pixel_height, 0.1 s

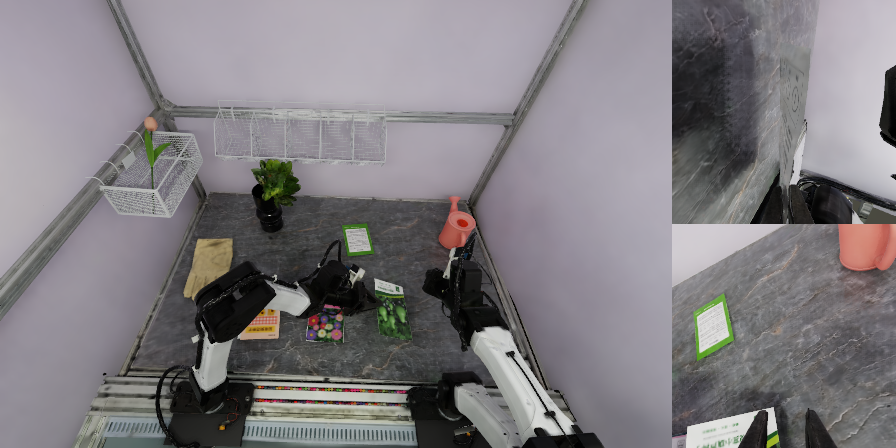R 293 712 416, -4 61 80, 90 37 -23, 24. L 138 788 364, 93 37 0, 37 -93 3, 2. Camera 867, 2 76 65, 100 -2 0

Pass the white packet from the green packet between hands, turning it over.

R432275157500499500501 L378304075500499501498
